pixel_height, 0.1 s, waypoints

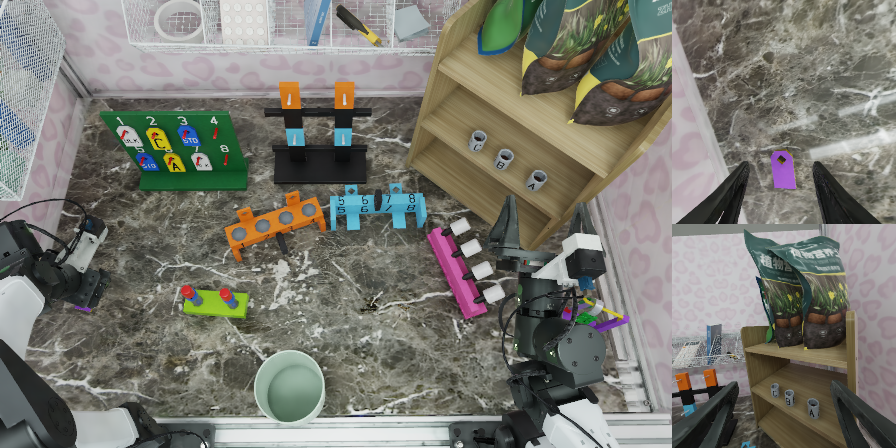R 287 570 276, 9 -34 94, 99 11 -6, 94. L -458 841 266, -7 92 38, 92 20 -33, 61. Camera 896, 0 91 40, 100 -1 0

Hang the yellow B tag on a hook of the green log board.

R545208326 L082293051483485478494
